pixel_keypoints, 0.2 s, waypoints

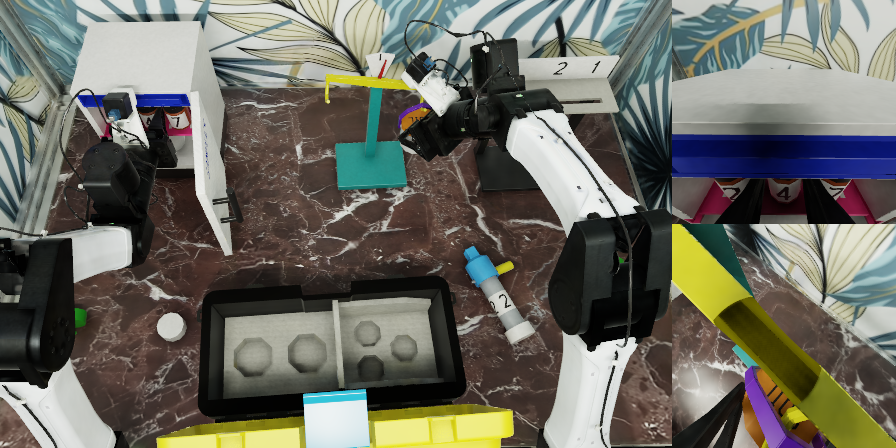R 141 -166 874, -50 -8 86, 68 -65 34, 77. L -308 -181 851, -2 -86 51, 100 -2 0, 36. Camera 843, 0 -45 -89

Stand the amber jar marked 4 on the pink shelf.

R634344500564380499602328501 L301425502328337503300338503
